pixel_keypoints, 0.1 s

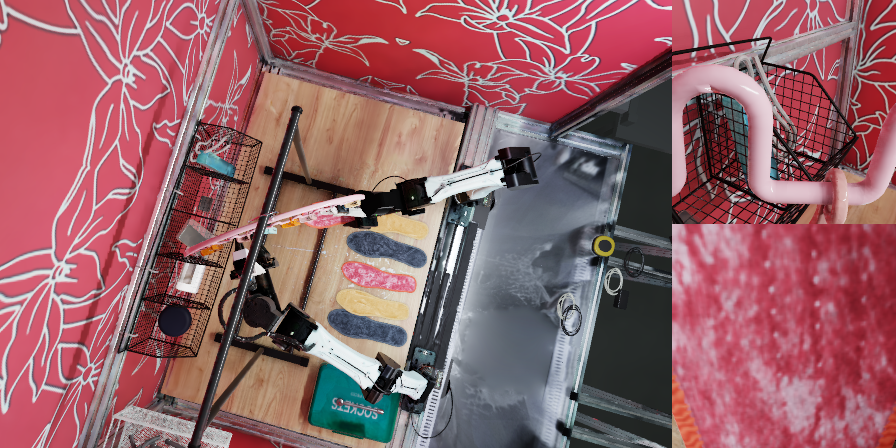R 30 -28 1183, -71 18 68, -11 -98 14, 58. L -207 27 917, -31 -95 11, 95 -31 2, 27. Camera 1314, 0 -10 -100

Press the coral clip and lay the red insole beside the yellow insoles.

R563465520541490541542458540 L422597495421514495394526495
